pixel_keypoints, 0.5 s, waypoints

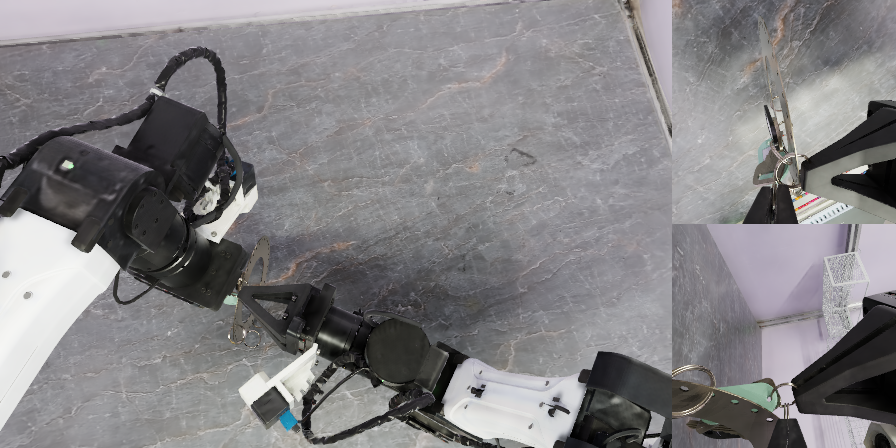R -95 82 589, -92 -38 14, 7 -50 -86, 2. L -127 67 573, 18 39 90, 90 31 -31, 2. Camera 741, 0 -33 -94

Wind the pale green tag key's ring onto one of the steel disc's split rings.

R514677512417616509417608516 L332539497391597499379589497
